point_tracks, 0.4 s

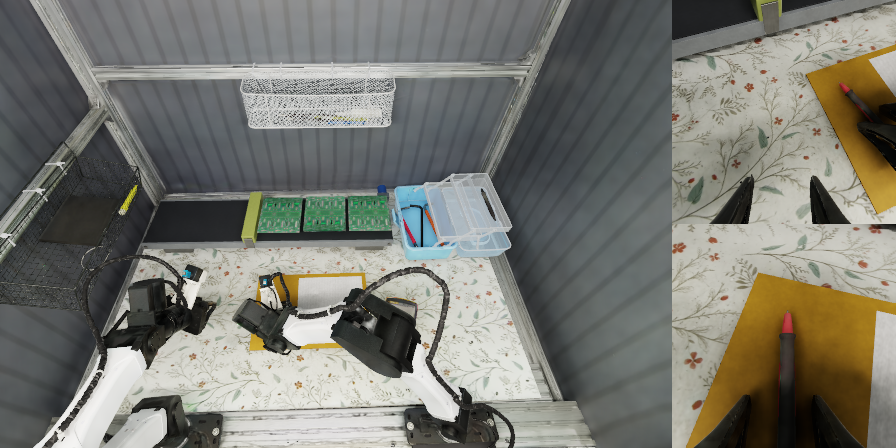R -172 238 932, -20 -7 98, 96 -22 18, 41. L -331 202 844, 24 -7 97, 95 25 -21, 37. Camera 891, -1 -63 -78
0: (275.1, 325.0, 0.815)
1: (263.3, 312.1, 0.927)
2: (285.0, 306.3, 0.938)
10: (170.9, 320.7, 0.727)
11: (214.7, 307.5, 0.838)
12: (195.2, 300.7, 0.850)

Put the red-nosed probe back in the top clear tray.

0: (275.4, 324.6, 0.815)
1: (263.7, 311.5, 0.927)
2: (285.6, 305.6, 0.938)
10: (170.8, 320.6, 0.727)
11: (214.8, 307.4, 0.837)
12: (195.1, 300.5, 0.850)
